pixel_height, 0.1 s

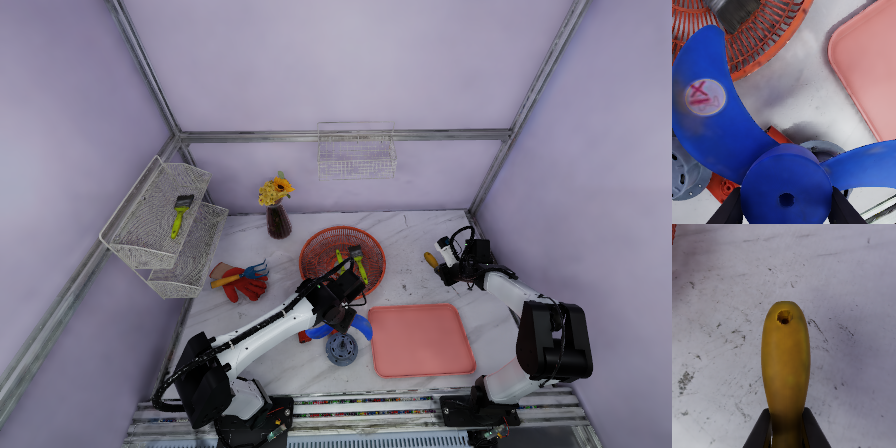R 361 827 514, -27 78 56, 90 1 43, 20. L 7 767 320, 15 95 26, 85 1 -52, 51. Camera 906, 0 75 66, 100 0 0

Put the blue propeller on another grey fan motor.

R440270079500500500480 L324313148502504497459
